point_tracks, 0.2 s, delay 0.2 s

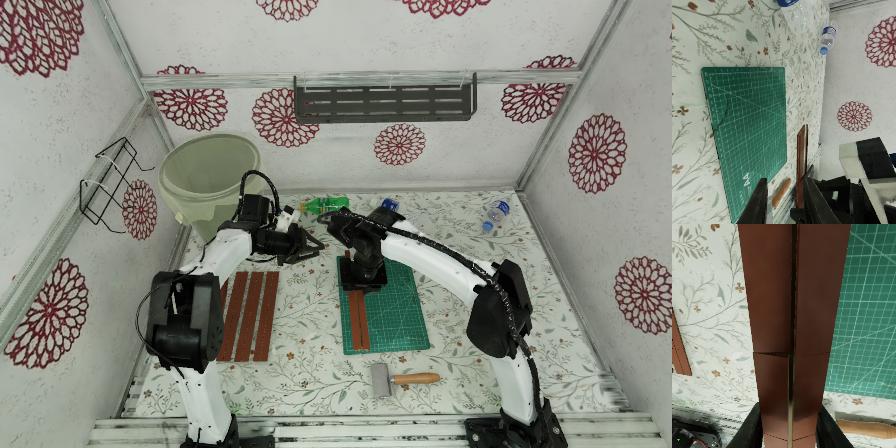R 48 158 829, -14 64 76, 99 5 14, 36. L -49 64 880, 85 17 50, 50 -55 -66, 25. Camera 878, -2 -64 -77
0: (366.2, 262.3, 0.738)
1: (344.4, 289.9, 0.825)
2: (367.5, 290.4, 0.833)
10: (272.3, 242.5, 0.820)
11: (320.9, 244.6, 0.865)
12: (312.7, 253.6, 0.895)

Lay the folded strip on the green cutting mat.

0: (363.5, 263.0, 0.802)
1: (351.7, 289.4, 0.893)
2: (370.8, 287.9, 0.895)
10: (274.7, 229.9, 0.861)
11: (317.1, 242.9, 0.917)
12: (306.3, 250.7, 0.941)
